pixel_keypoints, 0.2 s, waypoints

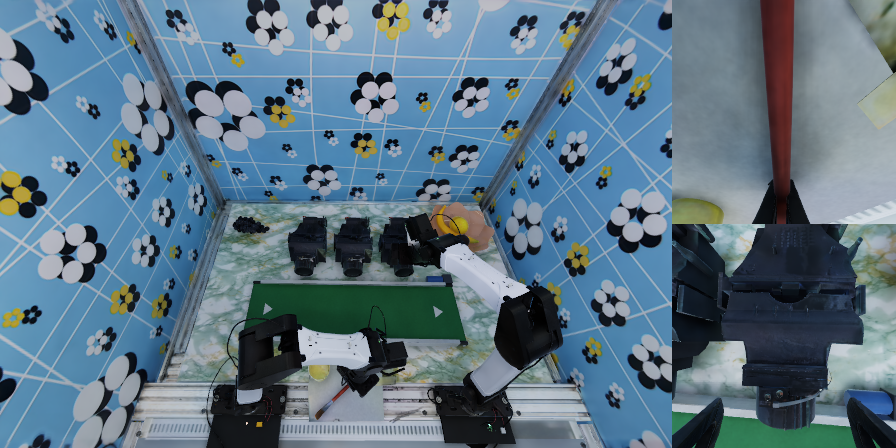R 237 105 929, -6 18 98, 100 0 6, 91. L 47 446 797, -12 69 71, 64 60 -48, 7. Camera 923, 0 -62 -78

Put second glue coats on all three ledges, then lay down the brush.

R584543500553547500588547500 L524713499523745492511722506
